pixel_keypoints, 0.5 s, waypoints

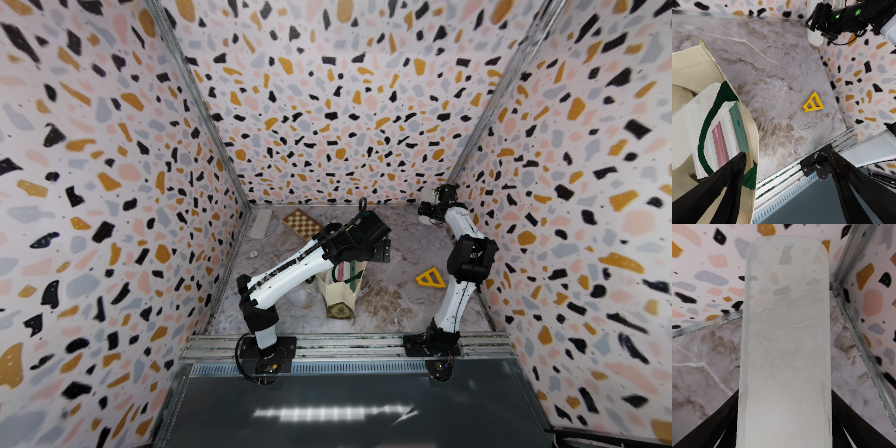R 452 -58 1010, 2 0 100, 96 28 -2, 75. L 125 85 656, 46 14 87, 88 0 -47, 82. Camera 885, 1 -64 -77

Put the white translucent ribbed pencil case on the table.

R602501591586505581601507576 L542573522548565577523557506
